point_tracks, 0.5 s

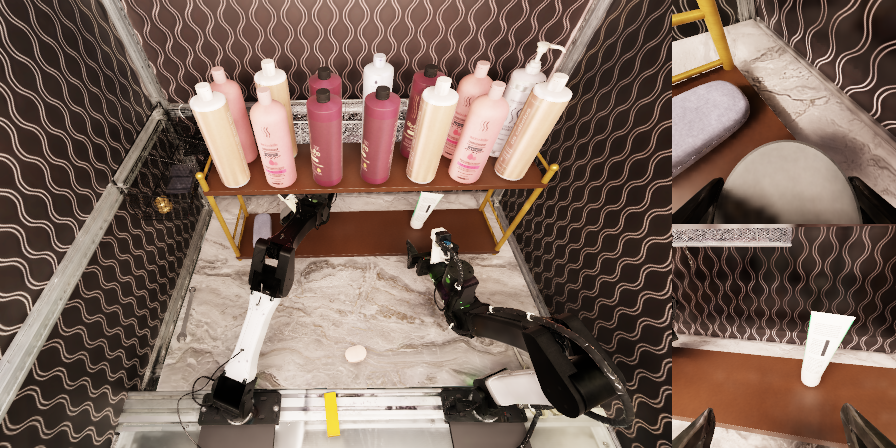R 253 51 873, -19 -71 68, 98 -16 11, 92. L -160 -36 1100, -62 -5 78, 59 -69 42, 86. Camera 907, -2 -63 -78
0: (442.5, 276.5, 0.791)
1: (405.9, 245.2, 0.868)
2: (443.1, 238.7, 0.879)
10: (310.0, 215.0, 1.006)
11: (300.9, 204.3, 1.123)
12: (281.7, 224.3, 1.078)

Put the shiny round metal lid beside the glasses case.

0: (442.5, 276.5, 0.791)
1: (405.8, 245.2, 0.868)
2: (443.2, 238.7, 0.879)
10: (307.8, 222.7, 1.032)
11: (296.0, 213.9, 1.145)
12: (278.4, 231.7, 1.092)
